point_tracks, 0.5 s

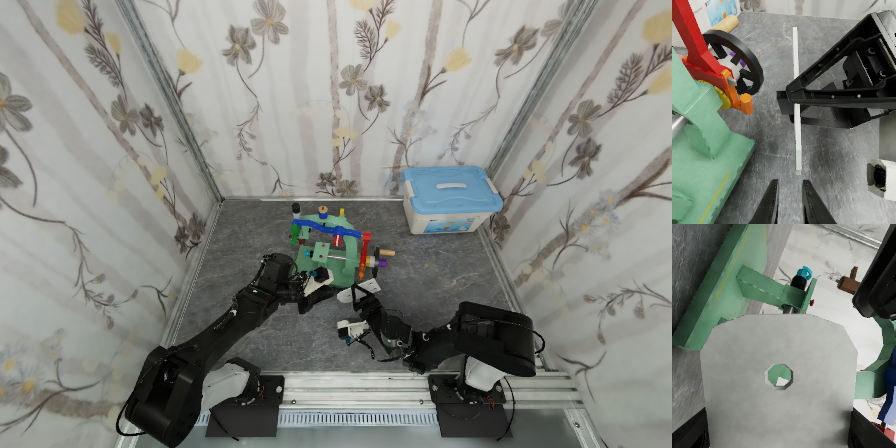R 71 211 828, -46 -60 65, -35 -55 -76, 83. L -23 200 800, 85 14 51, 23 77 -60, 17. Camera 897, 0 -63 -78
0: (382.2, 327.4, 0.750)
1: (364.1, 299.6, 0.867)
2: (354.3, 287.3, 0.789)
10: (289.5, 291.8, 0.739)
11: (329.4, 298.3, 0.789)
12: (326.7, 286.7, 0.811)

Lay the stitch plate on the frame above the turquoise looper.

0: (379.9, 324.1, 0.743)
1: (360.1, 294.1, 0.850)
2: (354.1, 283.4, 0.779)
10: (289.6, 291.8, 0.739)
11: (329.5, 298.3, 0.788)
12: (326.9, 287.0, 0.810)
